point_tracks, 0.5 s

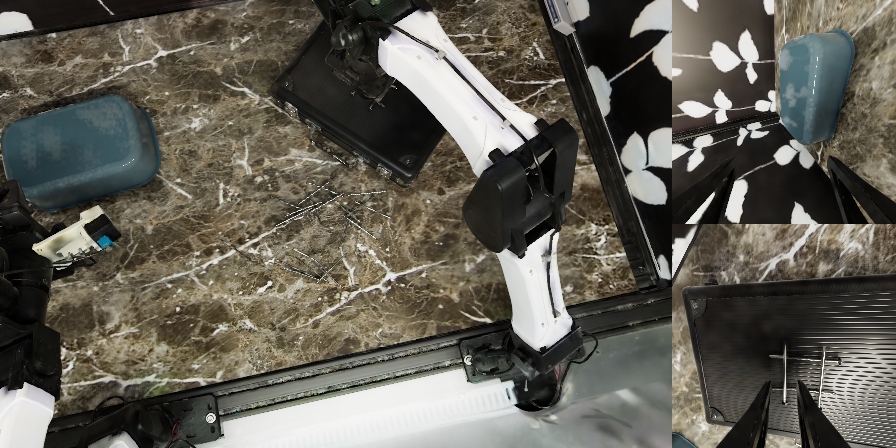R 43 -244 716, 2 -9 100, 81 59 4, 27. L -420 -17 603, -29 -75 60, 12 59 80, 92. Camera 747, 1 -19 -98
0: (365.7, 56.0, 0.597)
1: (350.7, 68.6, 0.715)
2: (373.4, 85.7, 0.717)
10: (23.4, 283.2, 0.531)
11: (61.4, 234.9, 0.648)
12: (7.0, 185.7, 0.559)

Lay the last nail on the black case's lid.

0: (379.8, 46.6, 0.520)
1: (355.8, 54.1, 0.634)
2: (381.1, 75.0, 0.641)
10: (23.3, 283.1, 0.531)
11: (61.3, 234.8, 0.648)
12: (6.8, 185.5, 0.558)
